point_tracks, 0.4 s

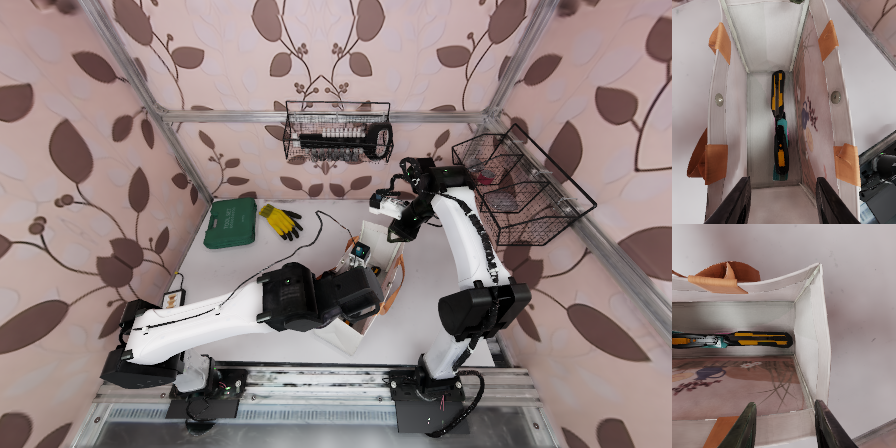R 167 29 662, -29 48 83, 48 -67 56, 39. L 37 154 534, 35 11 93, 85 39 -36, 46. Camera 798, 0 -63 -78
0: (417.6, 212.5, 0.563)
1: (389.9, 241.3, 0.646)
2: (396.9, 227.1, 0.678)
10: (333.2, 300.3, 0.422)
11: (364.2, 296.8, 0.522)
12: (339.7, 283.1, 0.546)

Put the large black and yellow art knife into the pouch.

0: (419.5, 211.7, 0.545)
1: (388.9, 239.8, 0.629)
2: (396.3, 225.1, 0.662)
10: (331.5, 299.7, 0.417)
11: (364.0, 295.2, 0.516)
12: (339.3, 281.9, 0.540)
